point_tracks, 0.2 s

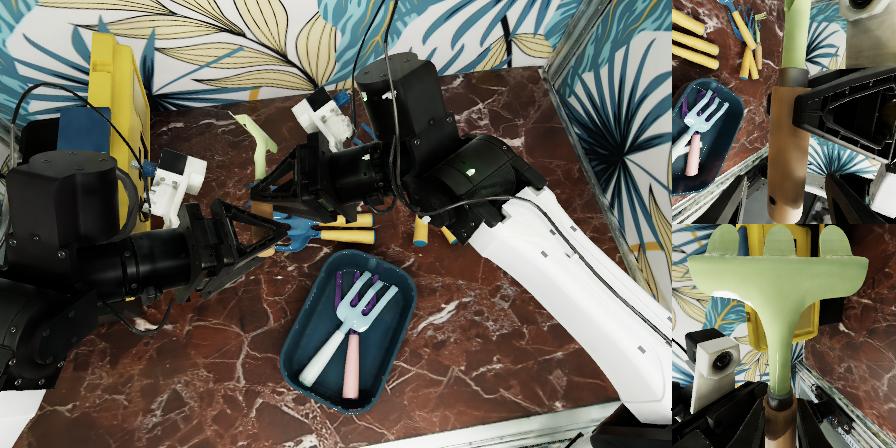R -78 -31 485, -92 18 34, 38 32 86, 22. L -78 21 463, 79 -12 60, 49 -45 -75, 56. Camera 757, 0 -40 -92
0: (367.4, 172.4, 0.444)
1: (256.4, 189.0, 0.467)
2: (276.0, 203.2, 0.503)
10: (145.5, 263.2, 0.391)
11: (277.2, 228.2, 0.435)
12: (251.4, 257.5, 0.491)

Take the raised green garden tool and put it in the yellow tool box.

0: (367.4, 172.4, 0.444)
1: (261.9, 192.9, 0.476)
2: (271.1, 199.7, 0.494)
10: (149.8, 256.0, 0.398)
11: (278.6, 221.2, 0.442)
12: (253.2, 249.8, 0.498)
